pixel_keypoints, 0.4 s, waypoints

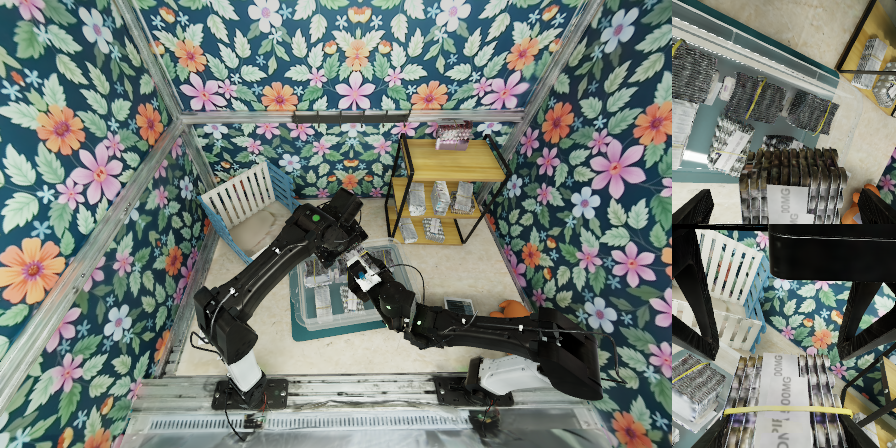R 65 109 758, -41 -61 68, 78 -62 -7, 63. L 27 66 760, 27 27 92, 79 -61 -5, 91. Camera 885, 0 -63 -77

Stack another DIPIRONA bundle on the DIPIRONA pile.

R546609500514570499533547500 L505529536530525531501557532
